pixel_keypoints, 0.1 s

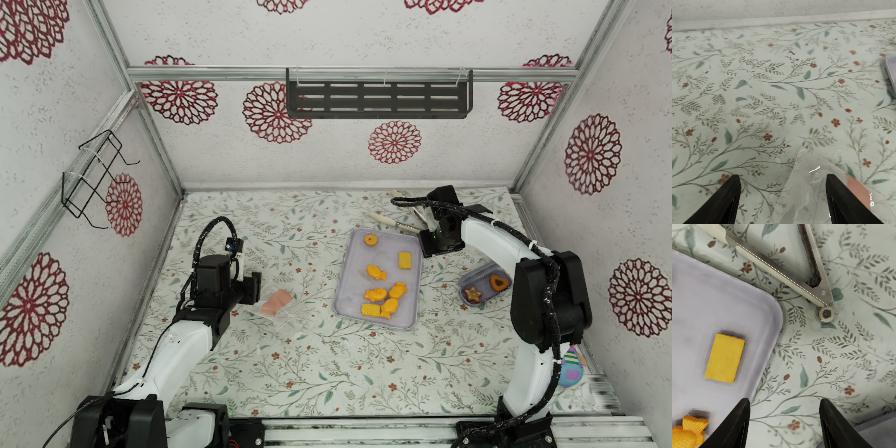R 267 63 979, 3 29 96, 98 -20 3, 52. L -221 125 879, 10 -23 97, 99 9 -8, 62. Camera 877, 0 -65 -76

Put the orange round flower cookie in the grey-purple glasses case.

R581501521561518520584516518 L391607500426579500395573500
